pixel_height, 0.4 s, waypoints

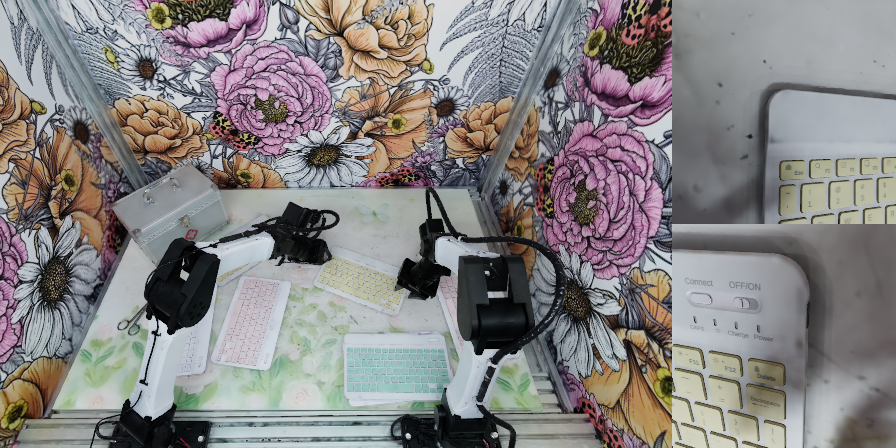R 181 850 489, -31 95 10, 86 32 -39, 39. L -42 839 593, 51 80 32, 85 -40 -35, 41. Camera 877, 0 76 65, 100 0 0

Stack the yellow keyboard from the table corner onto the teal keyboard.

R403291017502499500501 L322262019498501501499
